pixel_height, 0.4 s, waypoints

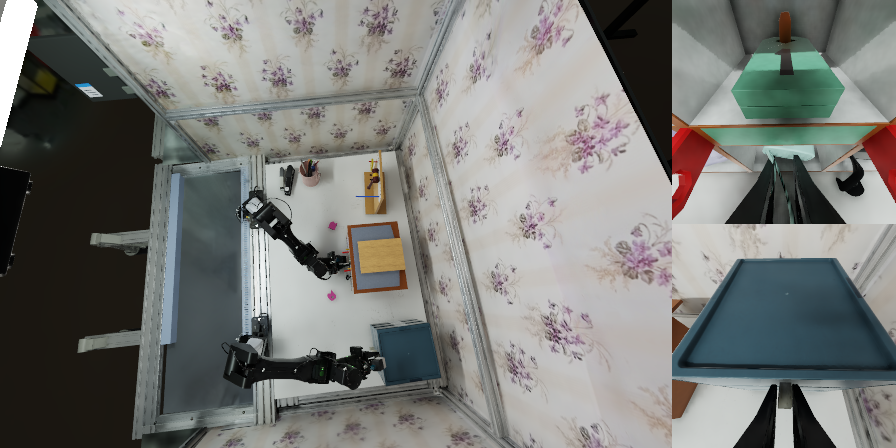R 143 1084 -203, 84 52 12, 14 1 -99, 13. L 51 1250 165, 92 38 9, 9 1 -100, 17. Camera 1279, 0 96 27, 100 0 0

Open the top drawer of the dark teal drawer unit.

R366358194499501500497 L348263028500500500499
